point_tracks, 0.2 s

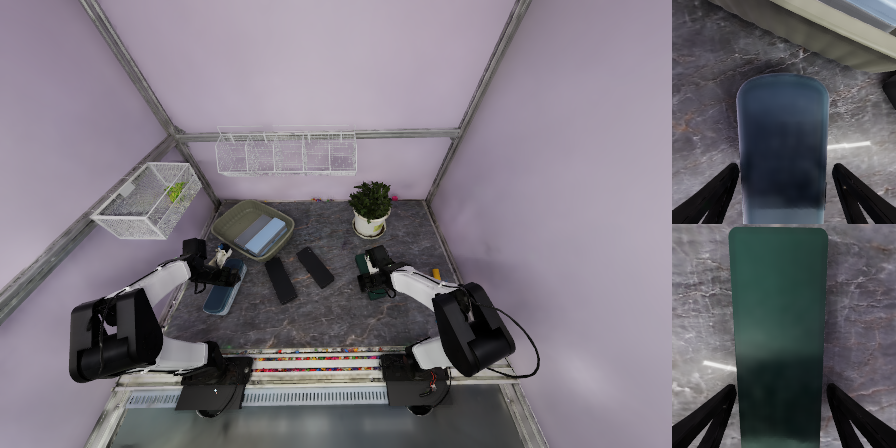R 149 230 811, -7 35 93, 97 -20 15, 89. L -429 210 795, 5 36 93, 99 9 -9, 89. Camera 794, 0 -63 -77
0: (381.7, 278.7, 0.699)
1: (360.3, 285.0, 0.803)
2: (386.0, 278.4, 0.819)
10: (206.9, 273.4, 0.684)
11: (239.7, 279.2, 0.790)
12: (213.6, 276.0, 0.800)

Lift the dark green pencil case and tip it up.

0: (381.6, 278.4, 0.700)
1: (359.9, 285.0, 0.803)
2: (385.5, 278.1, 0.820)
10: (206.6, 272.7, 0.683)
11: (239.6, 278.1, 0.791)
12: (213.2, 274.8, 0.800)
